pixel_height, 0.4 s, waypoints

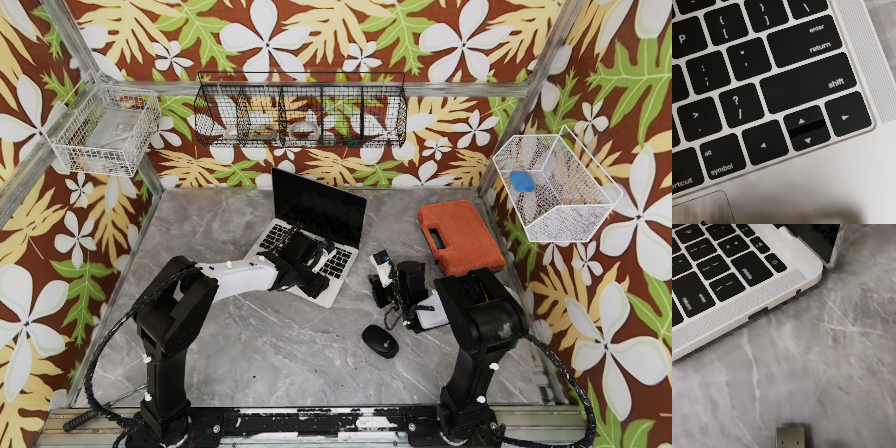R 114 869 489, -45 57 69, 85 4 53, 13. L -49 856 483, 36 85 37, 72 -1 -69, 65. Camera 885, 0 78 62, 100 0 0

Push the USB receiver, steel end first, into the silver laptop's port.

R366269021518480508496 L317280022500500501501
